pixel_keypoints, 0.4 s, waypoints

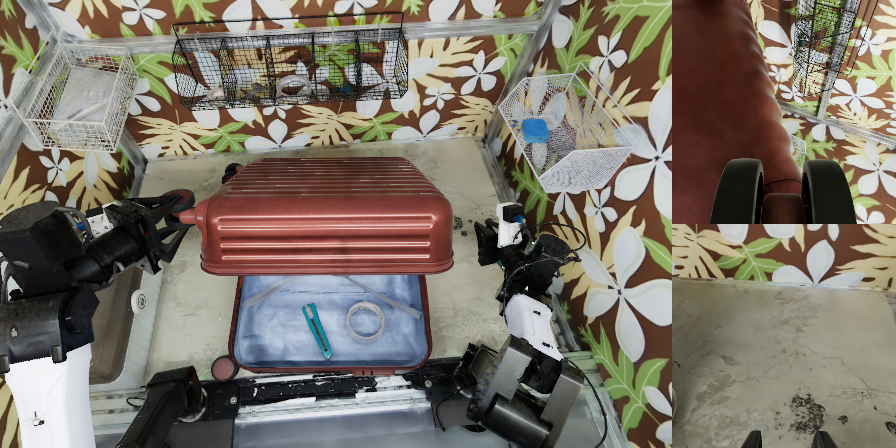R 345 5 845, -23 -64 74, 97 -20 13, 22. L -251 -17 578, 51 -51 70, -1 -81 -58, 46. Camera 888, -2 -53 -85

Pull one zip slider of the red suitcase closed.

R675561498637508495651501494 L294650582364598619365616562
